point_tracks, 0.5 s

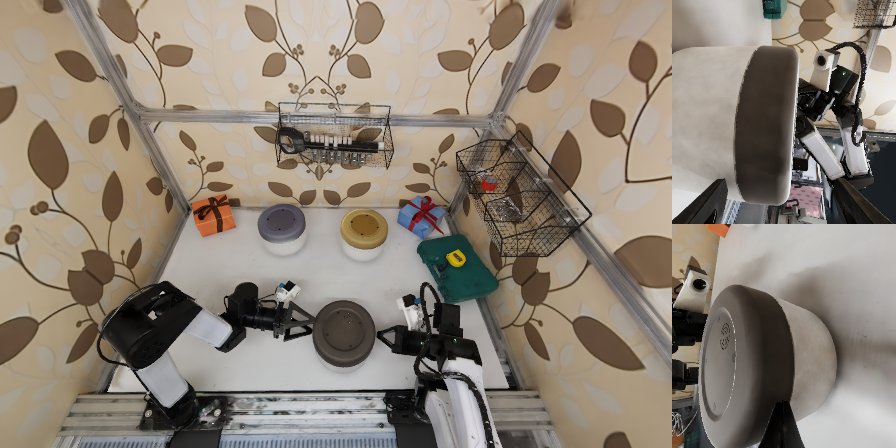R 123 301 752, -76 8 65, 62 38 68, 0. L -75 275 752, 98 18 5, 16 -65 -75, 77. Camera 863, 2 -66 -75
0: (424.3, 344.3, 0.674)
1: (379.6, 335.0, 0.745)
2: (383.4, 335.8, 0.758)
10: (264.3, 318.2, 0.746)
11: (310.0, 318.4, 0.716)
12: (307.0, 331.8, 0.788)

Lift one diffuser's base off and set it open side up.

0: (423.5, 342.5, 0.675)
1: (379.1, 333.6, 0.746)
2: (383.0, 334.1, 0.760)
10: (264.7, 317.7, 0.746)
11: (310.3, 317.8, 0.717)
12: (307.4, 331.0, 0.789)
